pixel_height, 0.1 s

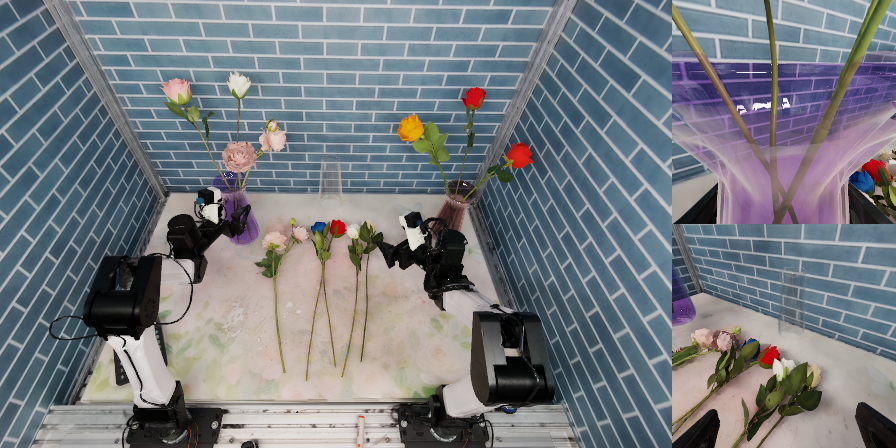R 169 713 552, -57 25 78, 81 -1 59, 92. L -278 705 655, 48 -2 88, 88 -7 -48, 78. Camera 900, 1 77 64, 100 -2 0

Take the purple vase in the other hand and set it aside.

R382228213504478504500 L245199235513522499459
